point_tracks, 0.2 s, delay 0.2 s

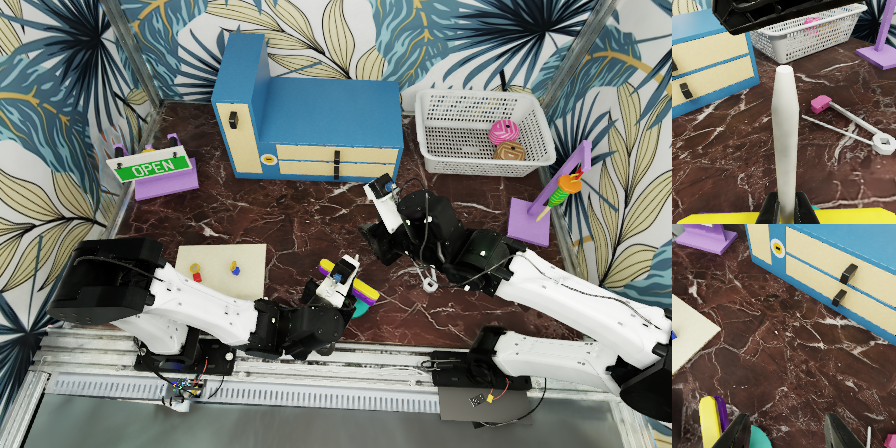R 69 -1 738, -52 -25 82, 78 -54 33, 41. L 27 102 773, 51 -54 66, 83 52 -21, 7. Camera 848, 2 -52 -86
0: (416.1, 241.5, 0.640)
1: (360.4, 232.3, 0.728)
2: (384.4, 215.0, 0.748)
10: (316.5, 318.0, 0.694)
11: (355.1, 279.2, 0.770)
12: (343.8, 271.8, 0.776)

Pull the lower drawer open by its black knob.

0: (395.3, 228.7, 0.688)
1: (350.6, 214.1, 0.782)
2: (377.1, 202.4, 0.798)
10: (304.4, 309.1, 0.672)
11: (337.2, 264.5, 0.753)
12: (328.1, 259.7, 0.755)
